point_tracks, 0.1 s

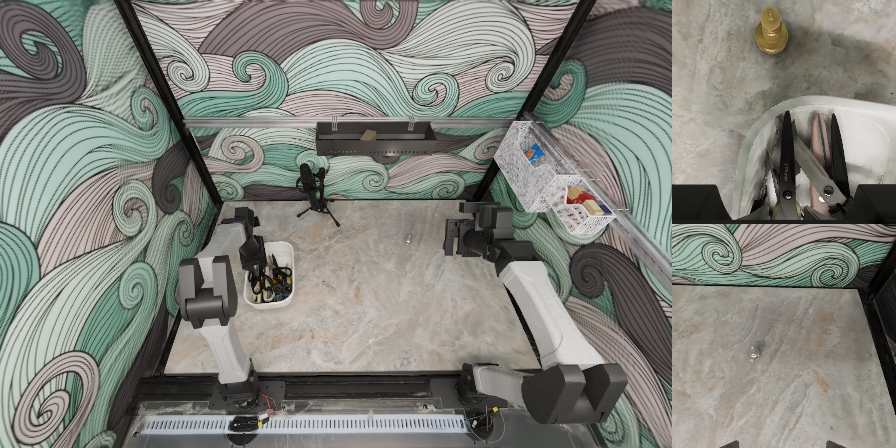R 360 69 805, -1 -15 99, 100 -2 0, 73. L -268 161 950, 0 46 89, 96 -25 13, 32. Camera 878, 0 -65 -76
0: (478.7, 258.5, 0.686)
1: (441.7, 247.7, 0.805)
2: (473.0, 247.1, 0.805)
10: (249.9, 258.0, 0.844)
11: (266.8, 267.9, 0.954)
12: (252.0, 271.9, 0.947)

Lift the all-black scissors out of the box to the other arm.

10: (249.3, 258.4, 0.855)
11: (266.8, 268.7, 0.964)
12: (252.4, 272.7, 0.958)
